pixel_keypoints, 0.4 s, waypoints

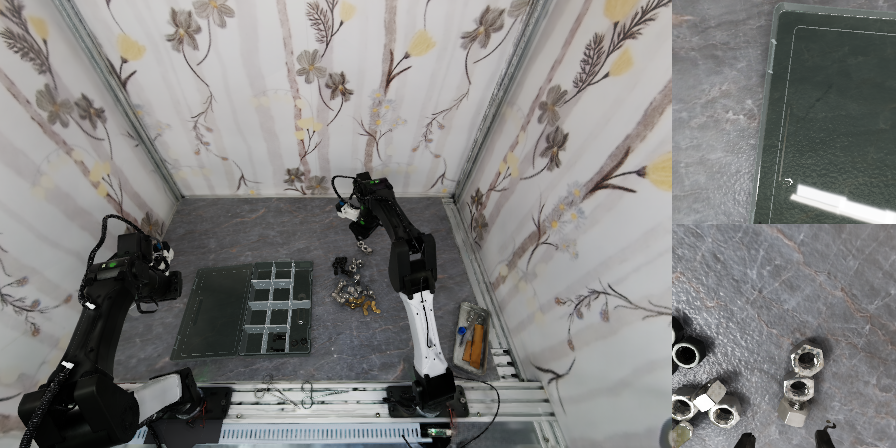R 88 39 1000, -9 55 83, 63 -61 48, 26. L -438 182 793, -5 36 93, 99 -13 10, 20. Camera 887, 0 -64 -77

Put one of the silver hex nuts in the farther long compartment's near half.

R534488528524523525529514521 L315588500345599499333601500
